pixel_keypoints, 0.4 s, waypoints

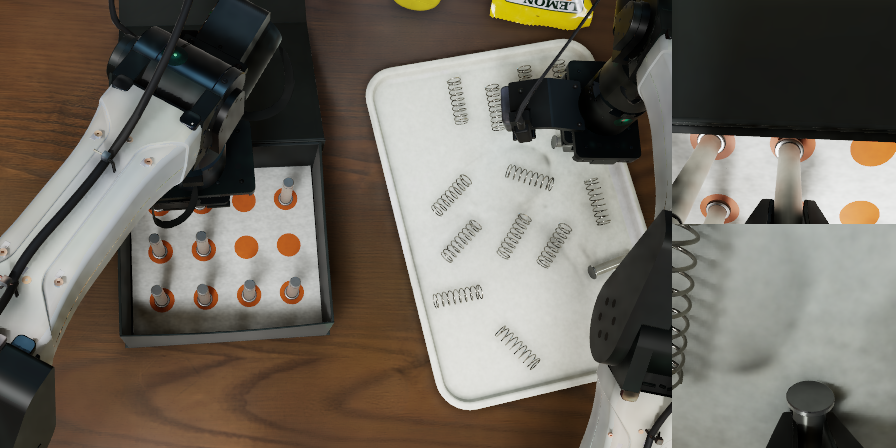R 254 -90 937, -10 26 96, -1 -96 27, 9. L -130 -33 816, -11 23 97, 99 -7 13, 10. Camera 872, 11 -24 -96

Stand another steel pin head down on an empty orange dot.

R780308498735388499734362497 L356389500374447500352449501
